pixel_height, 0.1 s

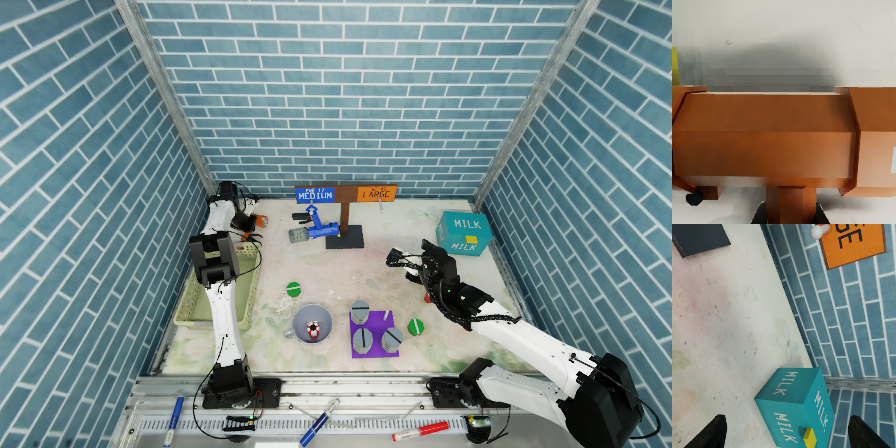R 250 673 457, 0 42 91, 35 -85 39, 72. L -333 853 692, 11 93 35, 95 1 -32, 23. Camera 883, 1 77 64, 100 -1 0

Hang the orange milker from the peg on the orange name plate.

R419252210500500500501 L246214108516502503477
